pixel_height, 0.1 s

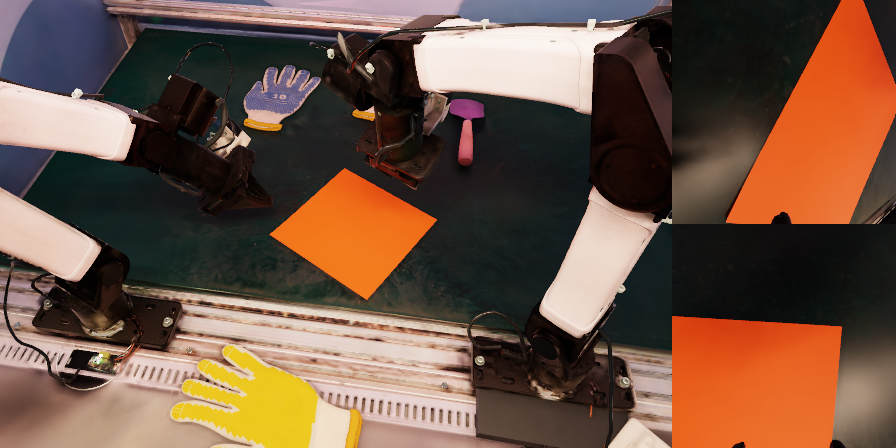R 96 532 526, 15 95 28, 81 4 -58, 39. L -117 599 538, 67 73 14, 73 -68 0, 0. Camera 657, 0 78 63, 100 1 0

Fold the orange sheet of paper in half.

R398180126493504499499 L271208054492504494500
